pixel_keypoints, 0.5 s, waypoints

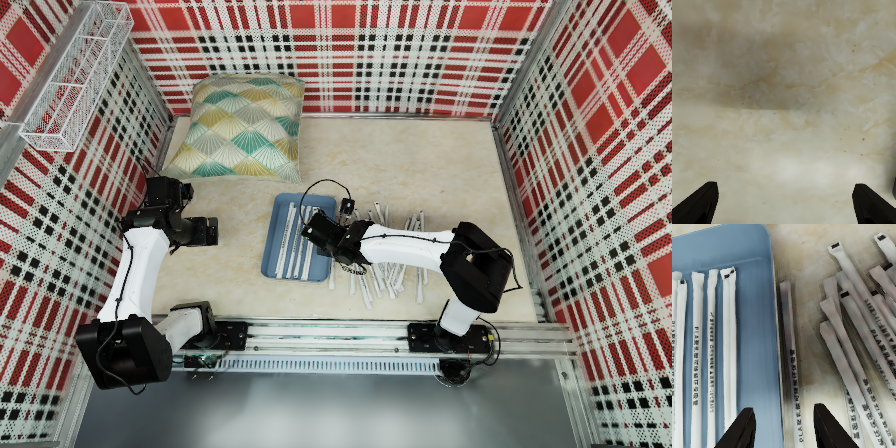R -2 48 963, -11 -5 99, 97 21 12, 35. L -352 30 918, -1 14 99, 100 -7 2, 86. Camera 944, -1 -48 -88

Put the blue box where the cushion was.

R502531540485521535507528536 L344509500386515501340519499
